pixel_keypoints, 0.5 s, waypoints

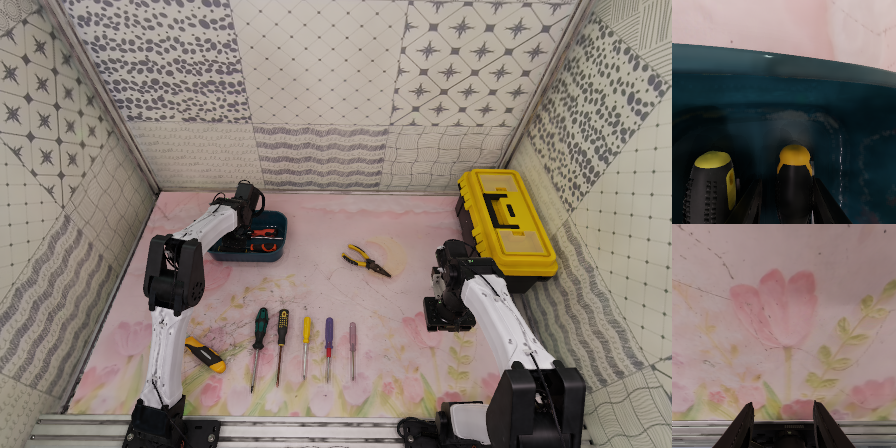R 243 241 823, -1 63 78, 100 1 0, 45. L -321 40 1089, -39 27 88, 3 -95 30, 37. Camera 902, 1 -63 -78

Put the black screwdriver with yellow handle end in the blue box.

R617619500588653500618653500 L402504499397508497395530499
